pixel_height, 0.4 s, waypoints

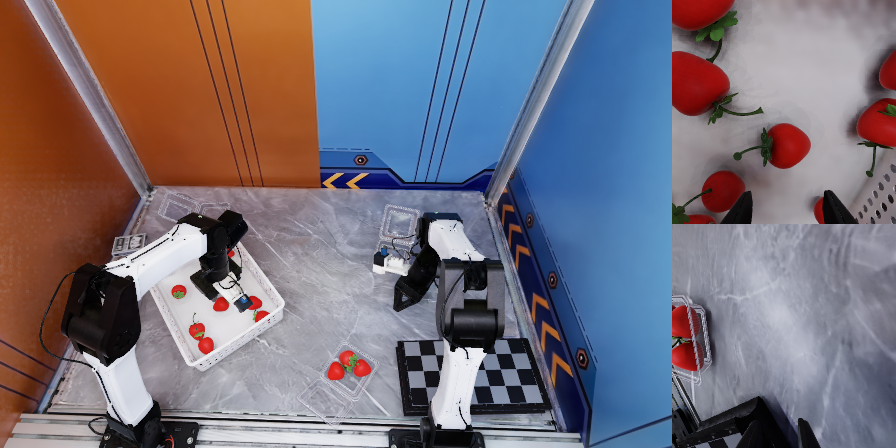R 150 841 436, -39 87 -29, 50 47 73, 22. L -301 831 467, -15 99 -2, -66 -12 -74, 43. Camera 920, -1 77 64, 100 1 0

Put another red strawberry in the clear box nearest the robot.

R400304079500500500500 L219293084502500498499
